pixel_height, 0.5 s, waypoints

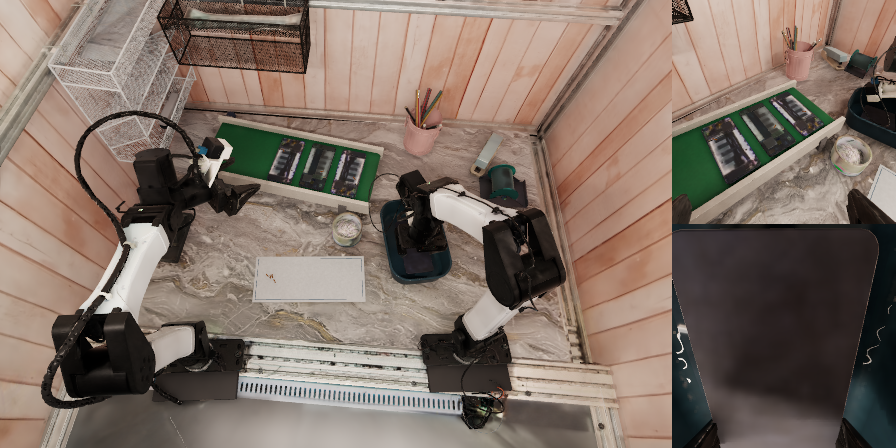R 206 901 392, 3 100 -8, 100 -2 9, 70. L -203 697 484, 71 36 61, 66 -2 -75, 93. Camera 942, 0 89 46, 100 0 0

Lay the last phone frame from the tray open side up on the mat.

R417230135516491513488 L242175245500500500501
